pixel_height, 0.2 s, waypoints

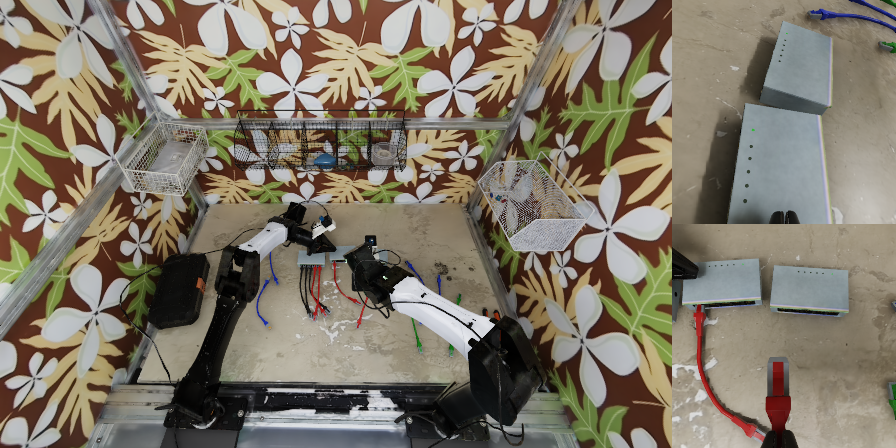R 82 732 434, 1 77 64, 100 -1 -2, 6. L -28 841 605, 87 49 -8, 6 -26 -96, 0. Camera 886, -1 76 65, 100 2 0

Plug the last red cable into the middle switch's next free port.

R356269161504502500494 L333249045500500500500
